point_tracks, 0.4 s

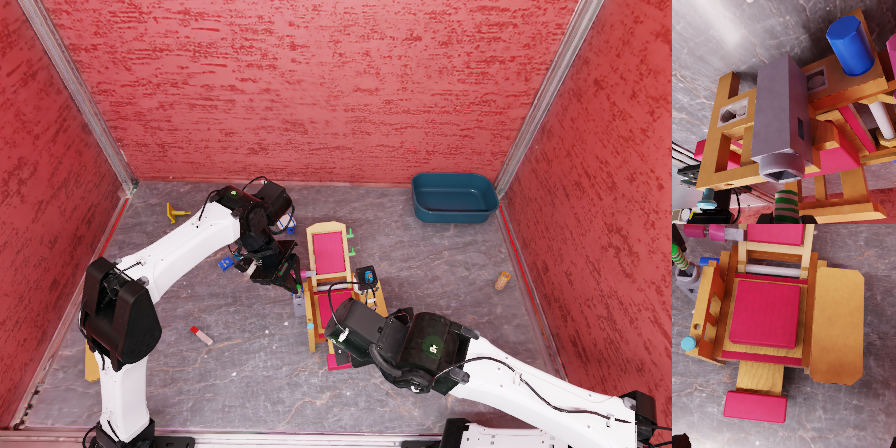R 56 183 684, -14 2 99, 97 -20 15, 87. L -87 132 818, 45 70 56, 38 -71 59, 10. Camera 872, 2 -63 -78
0: (385.6, 346.8, 0.565)
1: (338.0, 334.1, 0.676)
2: (395.9, 319.8, 0.692)
10: (263.9, 248.6, 0.751)
11: (298.1, 280.4, 0.827)
12: (291.7, 291.9, 0.809)

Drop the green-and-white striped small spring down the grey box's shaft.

0: (385.7, 346.9, 0.565)
1: (337.7, 334.3, 0.676)
2: (396.3, 319.8, 0.692)
10: (264.4, 251.4, 0.758)
11: (297.4, 284.3, 0.831)
12: (292.8, 292.6, 0.818)
